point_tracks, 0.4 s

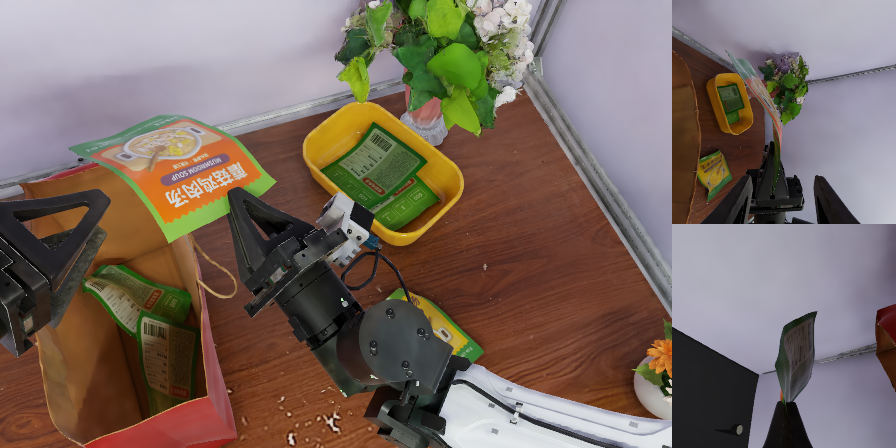R -86 -20 487, -61 -78 11, -51 50 70, 2. L -185 0 405, 53 -57 62, 39 -49 -78, 46. Camera 774, -1 -46 -89
0: (321.5, 309.0, 0.473)
1: (244.3, 195.0, 0.479)
2: (234.7, 208.2, 0.494)
10: (-73.3, 337.7, 0.331)
11: (89.3, 201.0, 0.380)
12: (86.7, 244.7, 0.431)

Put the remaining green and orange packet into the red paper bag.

0: (303.4, 312.1, 0.474)
1: (228.0, 197.6, 0.480)
2: (219.2, 209.4, 0.494)
10: (-70.7, 336.5, 0.333)
11: (91.1, 201.7, 0.383)
12: (87.9, 245.4, 0.434)
